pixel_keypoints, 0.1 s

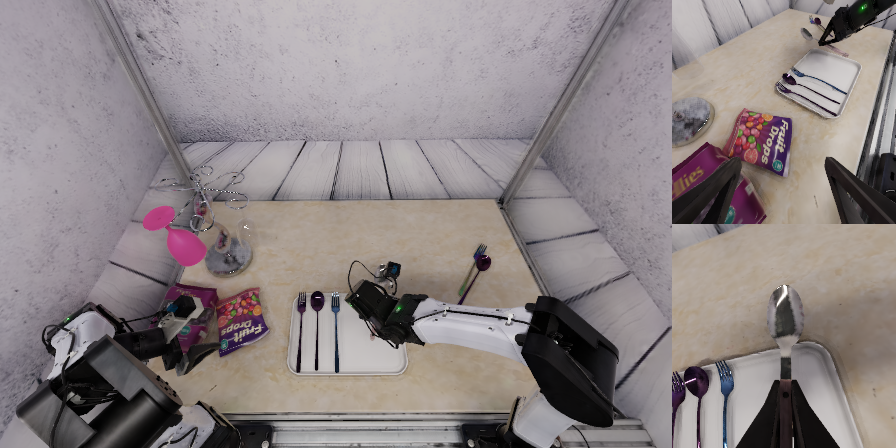R 113 205 780, 3 1 100, 97 26 -3, 11. L -289 237 658, 68 3 74, 57 61 -55, 83. Camera 800, -1 -66 -75

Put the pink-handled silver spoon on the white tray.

R540647476529624479536626481 L311679500381689497365629503
